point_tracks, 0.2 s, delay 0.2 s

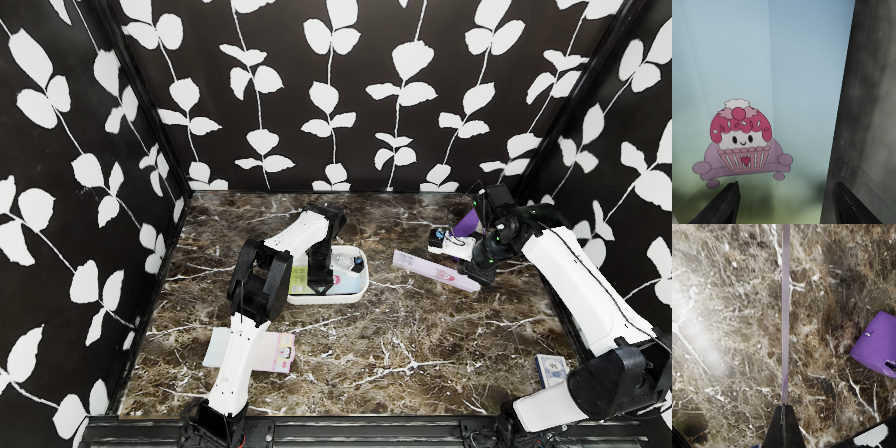R 288 107 783, -16 46 87, 40 -77 49, 0. L -43 166 968, -2 75 66, 3 66 -75, 62. Camera 878, 2 -64 -77
0: (492.3, 250.1, 0.678)
1: (461.8, 274.8, 0.778)
2: (463.8, 267.4, 0.788)
10: (320.3, 253.4, 0.889)
11: (320.7, 295.1, 0.937)
12: (320.9, 272.0, 0.999)

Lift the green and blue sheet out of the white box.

0: (492.3, 250.1, 0.678)
1: (461.9, 274.9, 0.778)
2: (463.8, 267.4, 0.788)
10: (319.4, 264.0, 0.876)
11: (319.7, 299.2, 0.945)
12: (319.9, 275.7, 0.992)
